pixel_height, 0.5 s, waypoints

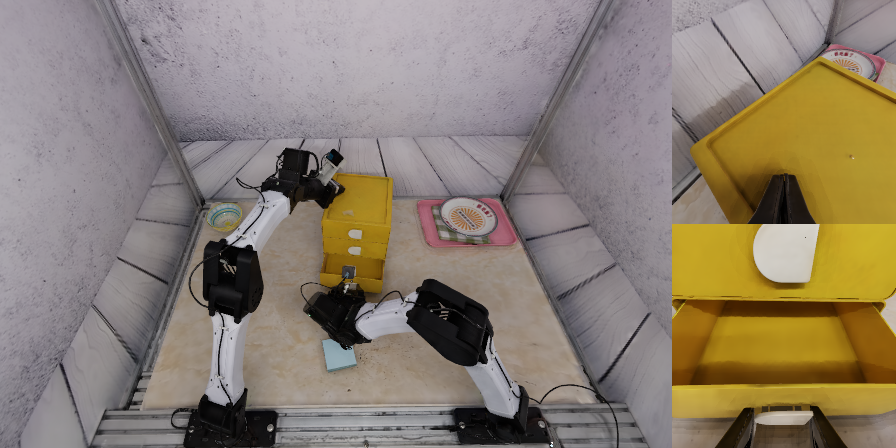R 31 828 489, 16 42 89, 99 -3 -17, 36. L 4 636 701, 70 48 53, 59 1 -80, 0. Camera 872, -1 75 66, 100 1 0

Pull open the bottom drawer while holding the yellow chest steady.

R348317052491499501490 L340192225497500501500
